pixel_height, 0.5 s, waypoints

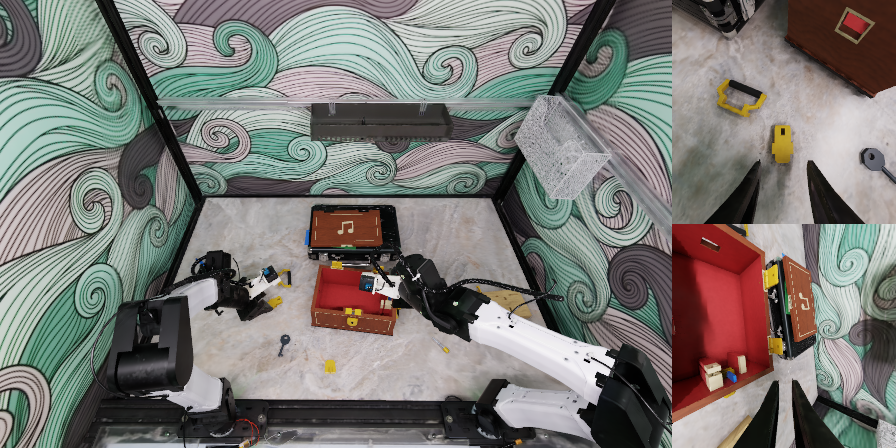R 137 691 427, -27 60 75, 15 -75 65, 15. L -205 831 425, 49 82 30, 52 0 -86, 47. Camera 871, 0 76 65, 100 0 0

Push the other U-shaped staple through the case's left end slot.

R392275180500500500501 L266305016499500500499
